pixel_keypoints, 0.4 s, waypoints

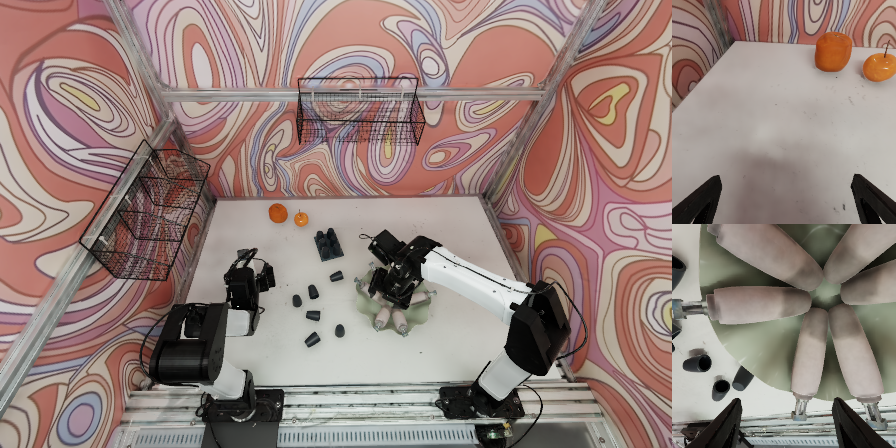R 132 209 820, -19 61 77, 90 42 -11, 65. L -270 144 944, -19 -42 89, 98 -15 15, 95. Camera 896, -1 -63 -78

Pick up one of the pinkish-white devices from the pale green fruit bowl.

R563582497536605496562623494
